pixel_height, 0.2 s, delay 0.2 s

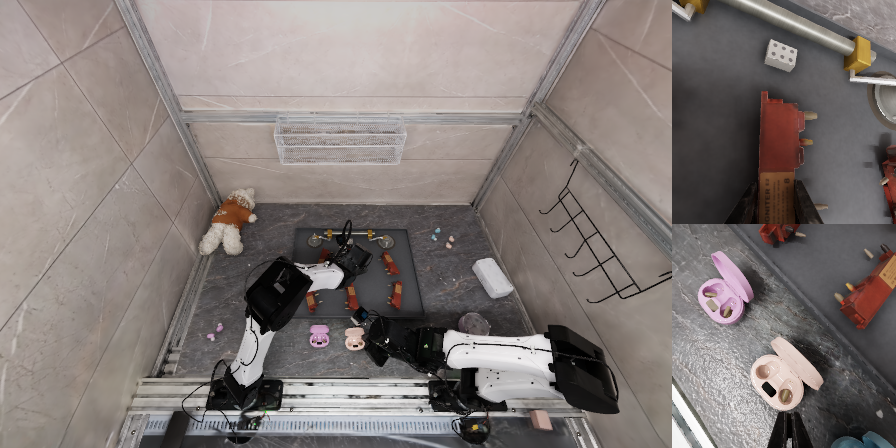R 94 822 254, -47 79 39, 65 2 76, 4. L 68 867 539, 16 73 67, 93 -34 15, 23. Camera 902, 1 77 64, 100 -1 0

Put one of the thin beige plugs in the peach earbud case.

R362339068502539498496 L353263035500500500495
